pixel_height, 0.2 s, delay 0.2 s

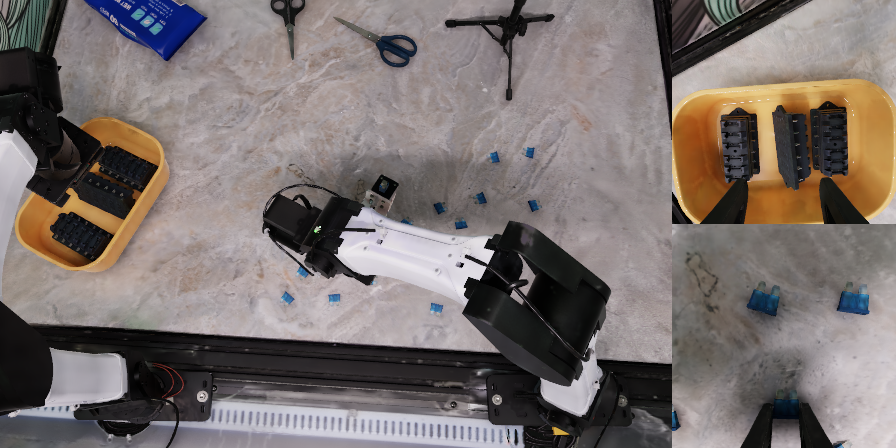R 13 831 229, 18 94 29, 85 0 -53, 17. L -406 717 311, -29 94 17, 51 0 86, 49. Camera 845, -3 95 31, 100 3 0

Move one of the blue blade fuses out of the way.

R368247034500504499487 L070174128500500500499
